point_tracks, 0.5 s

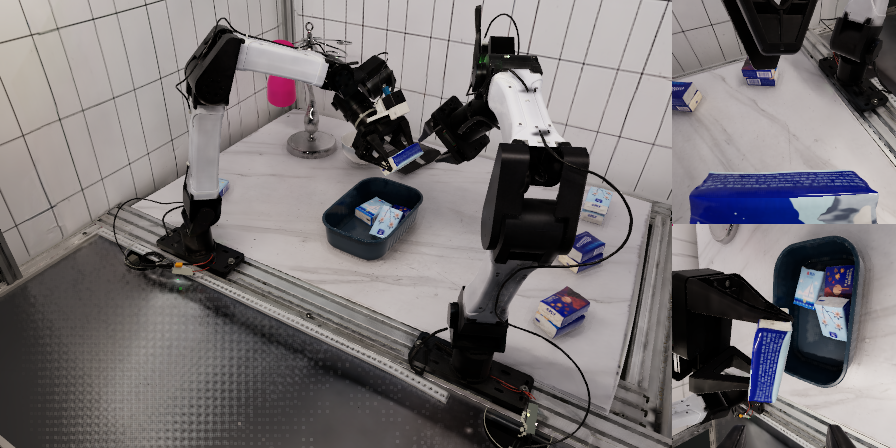R 178 -141 945, -43 26 86, 64 76 8, 41. L 129 -128 1025, 59 76 -28, -78 43 -46, 62. Camera 718, 1 -80 -59
0: (476.3, 118.6, 0.841)
1: (422.5, 134.3, 0.942)
2: (443.3, 160.3, 0.947)
10: (364.5, 117.3, 1.059)
11: (385.7, 167.2, 1.006)
12: (415.3, 152.0, 1.044)

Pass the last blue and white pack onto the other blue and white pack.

0: (470.9, 133.2, 0.824)
1: (418.9, 148.1, 0.928)
2: (445.6, 167.5, 0.939)
10: (324.7, 116.0, 1.081)
11: (347.4, 167.0, 1.045)
12: (371.8, 153.1, 1.089)
